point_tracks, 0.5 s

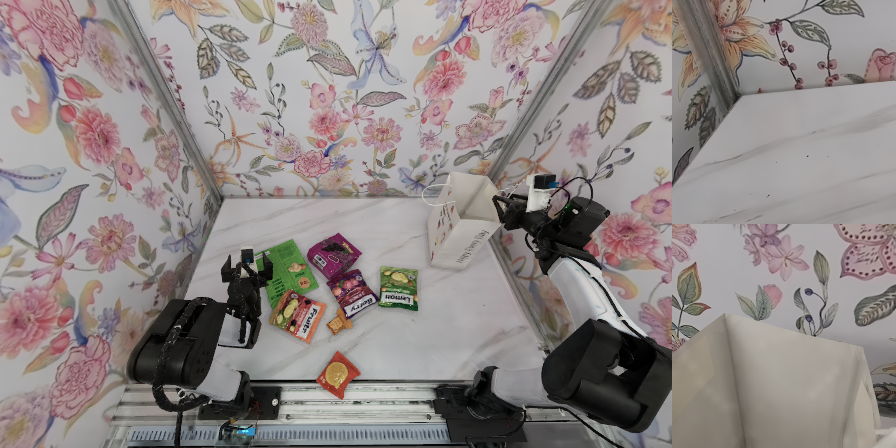R 465 -69 697, -22 -63 75, 98 -16 15, 43. L -275 104 781, -28 -69 67, 94 -5 34, 94. Camera 799, 0 -64 -77
0: (540.1, 226.4, 0.607)
1: (494.2, 200.6, 0.692)
2: (514.0, 197.2, 0.701)
10: (249.1, 291.2, 0.701)
11: (266.3, 255.8, 0.801)
12: (227.3, 259.3, 0.762)

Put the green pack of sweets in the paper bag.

0: (539.4, 229.9, 0.604)
1: (491.5, 205.0, 0.689)
2: (511.9, 200.8, 0.700)
10: (249.1, 291.2, 0.701)
11: (266.3, 255.8, 0.800)
12: (227.3, 259.3, 0.762)
